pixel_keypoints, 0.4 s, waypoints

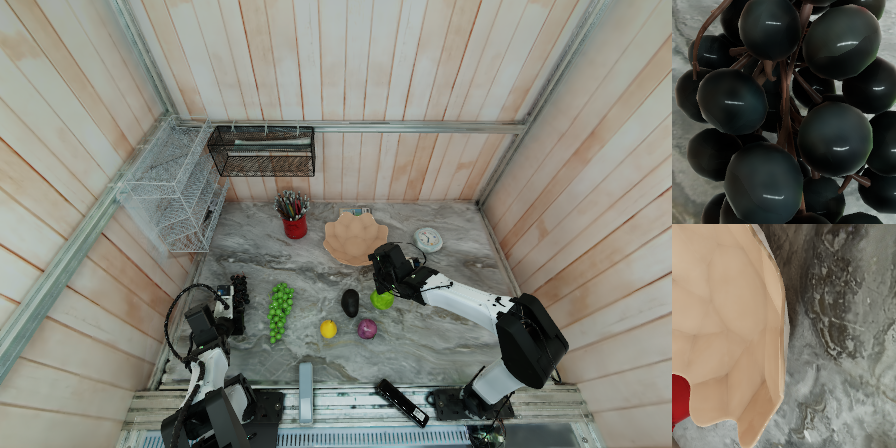R 126 142 905, -25 -3 97, 24 97 9, 81. L -316 272 881, -2 -17 99, 100 -1 1, 44. Camera 910, 0 -63 -78

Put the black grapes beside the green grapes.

R556580503538548504544587503 L387669514406641513399640514
